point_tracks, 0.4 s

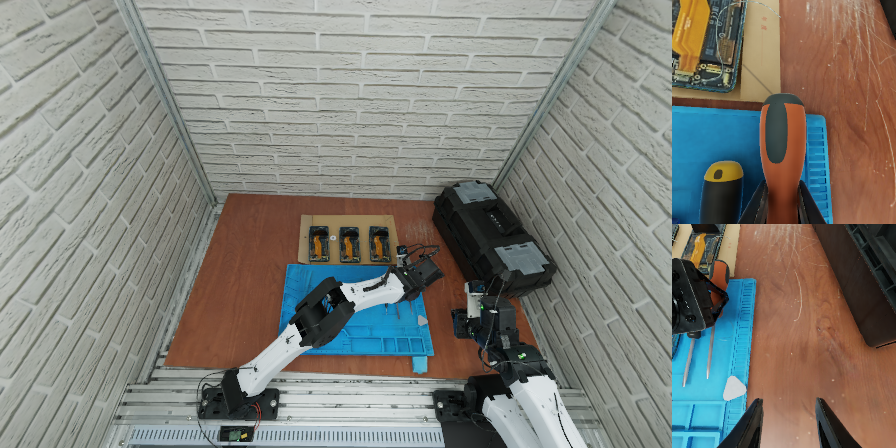R 354 251 812, -1 -9 100, 100 2 1, 40. L 236 183 971, 18 1 98, 97 -16 -18, 21. Camera 894, 2 -64 -77
0: (483.5, 332.6, 0.693)
1: (450.8, 312.8, 0.812)
2: (471.8, 313.1, 0.813)
10: (408.2, 285.2, 0.853)
11: (412.1, 277.4, 0.968)
12: (400.0, 278.9, 0.975)

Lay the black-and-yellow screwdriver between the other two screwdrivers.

10: (408.2, 287.3, 0.859)
11: (409.0, 280.3, 0.975)
12: (403.0, 281.0, 0.979)
